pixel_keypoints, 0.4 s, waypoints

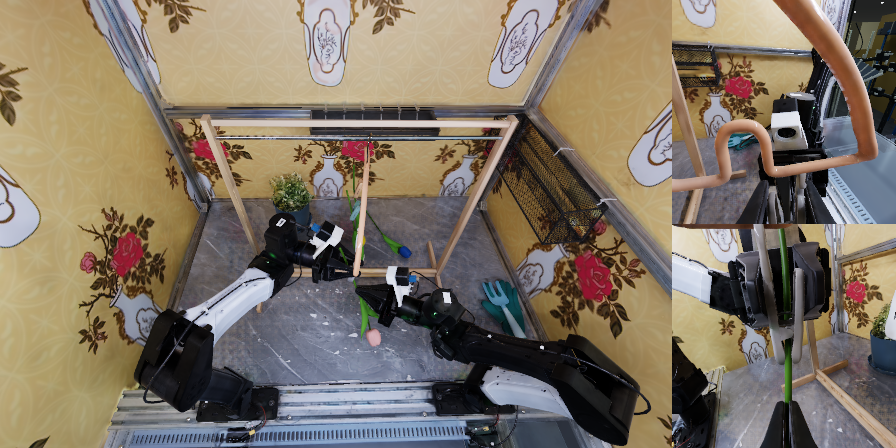R 61 161 707, -93 -33 15, 33 -60 73, 3. L 46 98 660, 96 23 -18, -29 69 -66, 25. Camera 894, 1 -64 -77

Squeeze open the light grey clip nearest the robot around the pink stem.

R573627506524604510525596503 L471546500518574504522555496
